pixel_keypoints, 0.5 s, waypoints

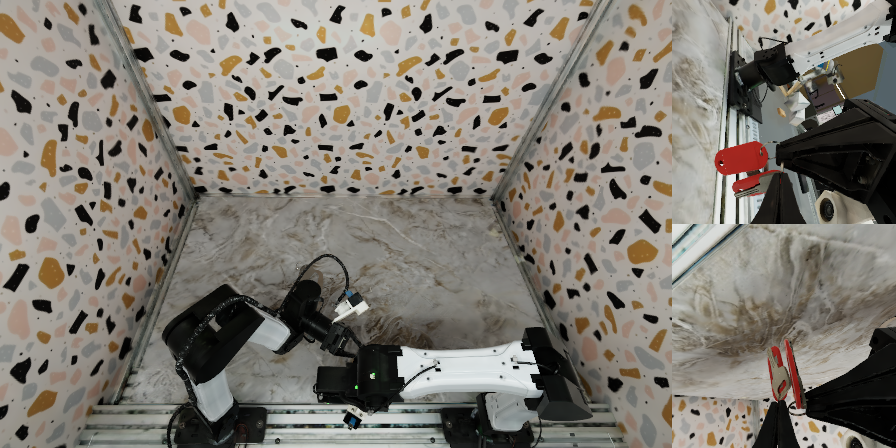R 90 304 708, 13 17 98, -87 -46 19, 2. L 63 295 724, 86 43 -28, -17 -27 -95, 2. Camera 875, 2 -64 -76

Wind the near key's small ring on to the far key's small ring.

R541728500543707501536701499 L484654502529695509529693500
